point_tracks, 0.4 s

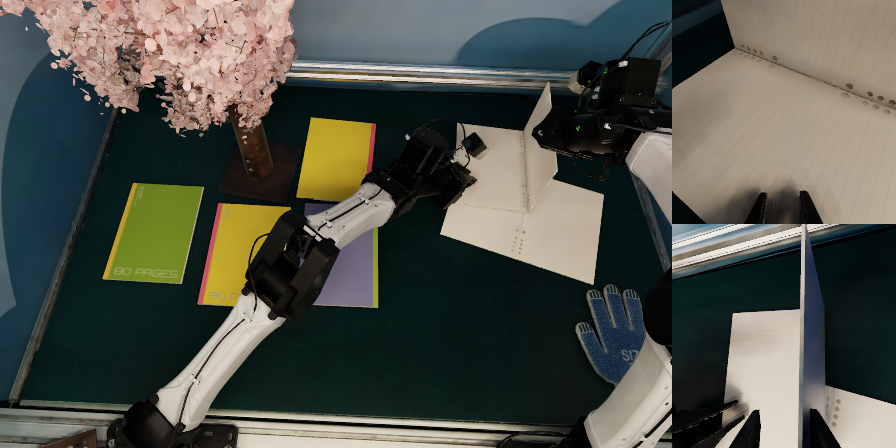R 385 -166 809, -13 -20 97, 96 22 17, 31. L 272 -97 914, 82 -11 56, 40 82 -42, 20. Camera 781, 1 -46 -89
0: (591.0, 133.8, 0.692)
1: (533.6, 130.3, 0.804)
2: (558.0, 137.4, 0.813)
10: (426.3, 180.8, 0.847)
11: (472.3, 184.9, 0.905)
12: (462.3, 170.0, 0.922)

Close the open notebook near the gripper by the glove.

0: (564.7, 140.7, 0.696)
1: (532.2, 138.3, 0.815)
2: (554.4, 139.1, 0.809)
10: (423.2, 188.7, 0.862)
11: (466.7, 195.7, 0.925)
12: (456.7, 181.2, 0.943)
